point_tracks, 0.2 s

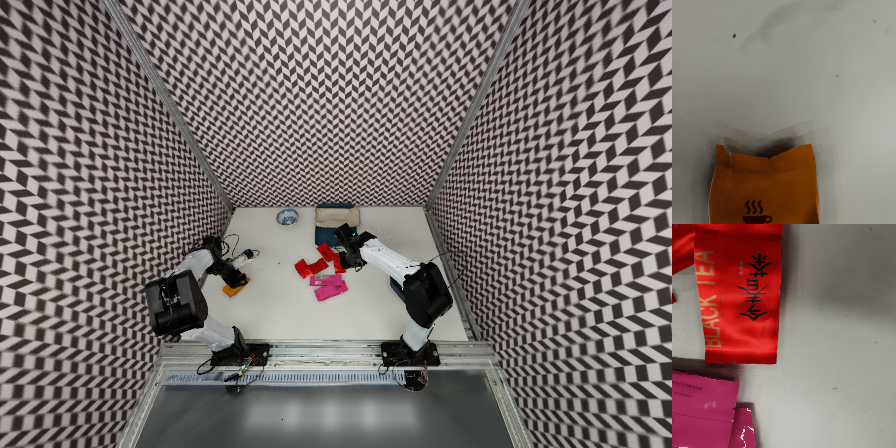R 60 166 880, -6 42 91, 98 -15 13, 39. L -417 231 906, 16 51 85, 73 51 -45, 78. Camera 899, -1 -63 -78
0: (354.3, 255.4, 0.771)
1: (343.5, 264.6, 0.876)
2: (357.1, 262.2, 0.884)
10: (222.6, 268.1, 0.804)
11: (245.9, 284.5, 0.884)
12: (234.0, 270.4, 0.927)

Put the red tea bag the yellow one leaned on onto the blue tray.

0: (347.8, 252.6, 0.787)
1: (338.7, 260.1, 0.896)
2: (352.6, 258.7, 0.900)
10: (222.6, 268.1, 0.804)
11: (245.9, 284.6, 0.884)
12: (234.0, 270.4, 0.927)
